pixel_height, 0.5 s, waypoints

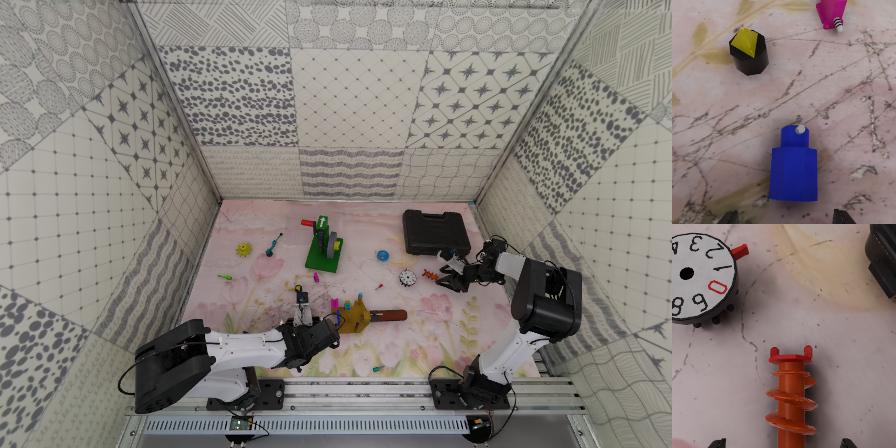R 383 844 462, -60 74 31, 49 4 87, 48. L -83 845 310, -4 69 72, 100 1 5, 46. Camera 888, 1 77 64, 100 -2 0

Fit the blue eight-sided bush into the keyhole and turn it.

R435276025500502501501 L307317024498504499501
